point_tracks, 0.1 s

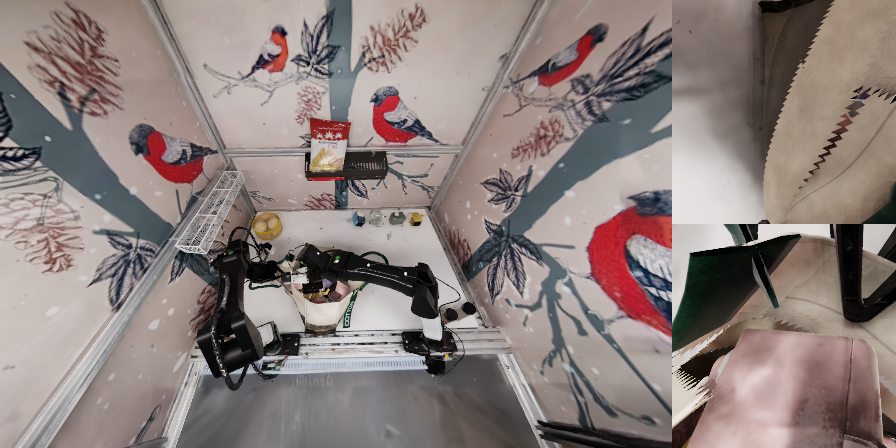R -131 219 733, -58 42 70, -19 -90 39, 72. L -224 204 760, 53 32 79, 84 -32 -44, 10. Camera 884, 0 -65 -76
0: (318.1, 272.7, 0.649)
1: (303.8, 292.4, 0.715)
2: (301.0, 268.5, 0.750)
10: (254.7, 270.7, 0.666)
11: (283.2, 273.6, 0.753)
12: (277.9, 275.2, 0.766)

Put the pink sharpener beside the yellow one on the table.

0: (327.4, 260.3, 0.593)
1: (308.8, 275.9, 0.667)
2: (307.6, 261.5, 0.686)
10: (254.7, 270.7, 0.666)
11: (282.8, 273.8, 0.754)
12: (278.4, 275.1, 0.765)
